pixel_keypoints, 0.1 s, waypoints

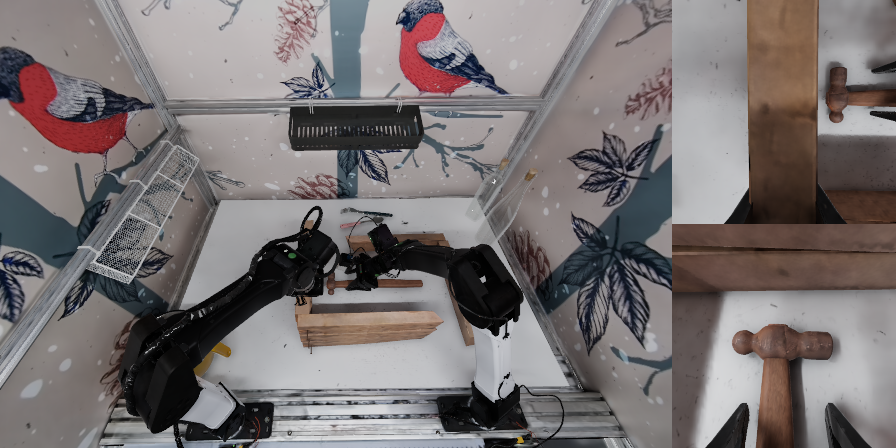R 43 181 854, -70 47 53, -3 -77 64, 55. L -86 168 717, -7 34 94, 100 2 6, 34. Camera 798, -1 -64 -77

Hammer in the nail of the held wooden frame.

R542565509515601511513574505 L467581506473590504465591507
